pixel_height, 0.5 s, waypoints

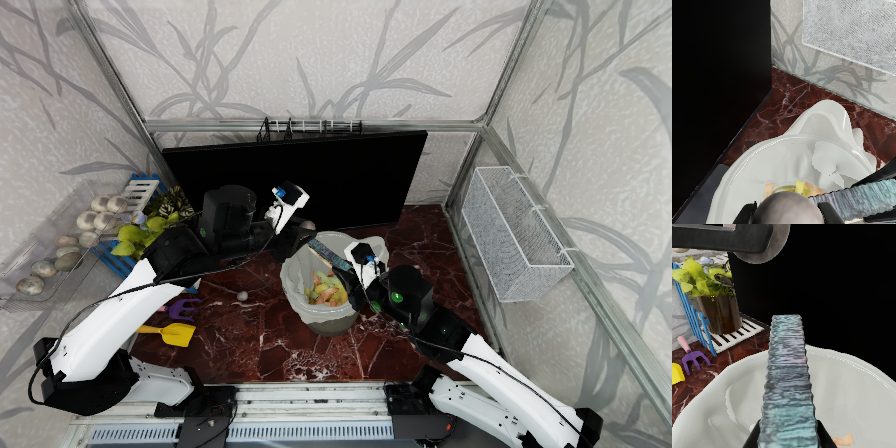R 12 544 332, -72 20 66, 68 0 74, 23. L -63 460 376, 73 43 53, 59 0 -81, 33. Camera 894, 0 76 65, 100 0 0

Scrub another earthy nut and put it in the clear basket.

R341269344497500497477 L308231427499502504467
